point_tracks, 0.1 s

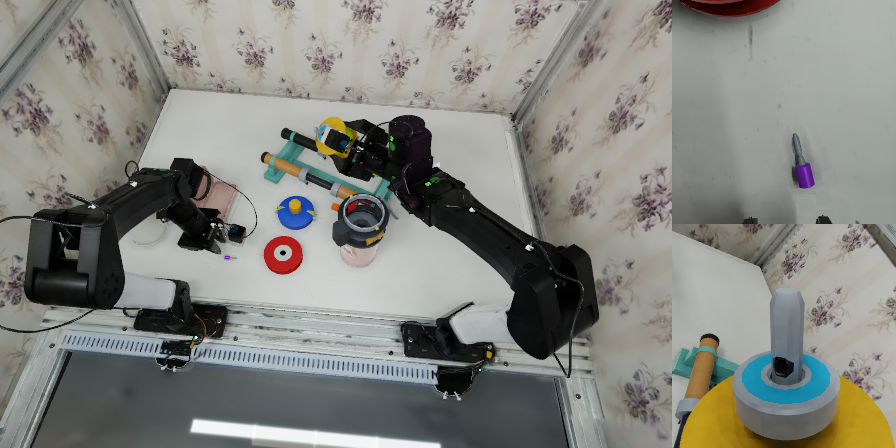R 8 -173 744, -69 -47 55, 41 -88 -24, 60. L -286 52 877, 27 53 80, -25 84 -48, 24. Camera 839, 2 -50 -87
0: (384.3, 162.3, 0.679)
1: (332.1, 158.0, 0.754)
2: (348.2, 122.0, 0.735)
10: (189.8, 218.6, 0.780)
11: (215.2, 253.5, 0.866)
12: (222.6, 237.7, 0.887)

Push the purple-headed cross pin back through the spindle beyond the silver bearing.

0: (384.3, 162.3, 0.679)
1: (332.8, 156.4, 0.753)
2: (347.4, 123.7, 0.736)
10: (189.9, 219.7, 0.780)
11: (215.0, 254.7, 0.865)
12: (222.3, 239.4, 0.886)
